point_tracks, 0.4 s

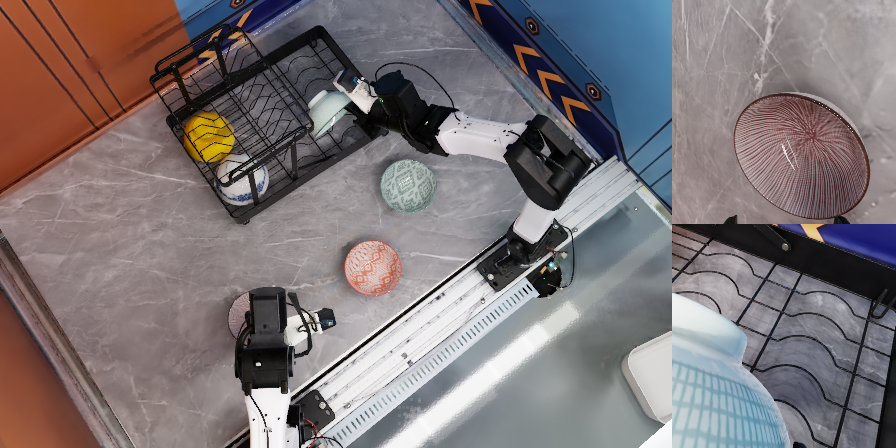R 26 -251 1429, -66 -32 68, 54 -83 13, 10. L -122 182 1278, -10 -13 99, 25 96 15, 40. Camera 1426, 0 -28 -96
0: (390.0, 114.5, 1.348)
1: (344.5, 108.1, 1.427)
2: (352.4, 96.1, 1.431)
10: (270.4, 341.9, 1.159)
11: (274.2, 338.0, 1.282)
12: (265.4, 307.6, 1.273)

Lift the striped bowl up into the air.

0: (391.1, 115.4, 1.353)
1: (346.9, 104.3, 1.430)
2: (352.3, 96.5, 1.433)
10: (255.0, 358.0, 1.169)
11: (274.9, 357.2, 1.289)
12: (264.8, 326.4, 1.288)
